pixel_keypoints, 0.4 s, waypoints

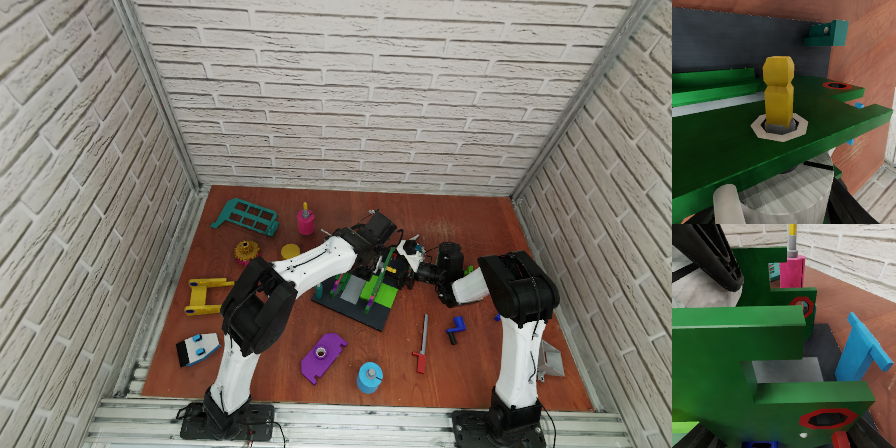R 153 115 1001, -88 -19 43, 43 -70 57, 74. L 87 98 931, 18 18 97, 38 -92 10, 57. Camera 905, 4 -61 -79

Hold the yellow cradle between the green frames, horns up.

R606577477557584474570541484 L524545447535528454522576452
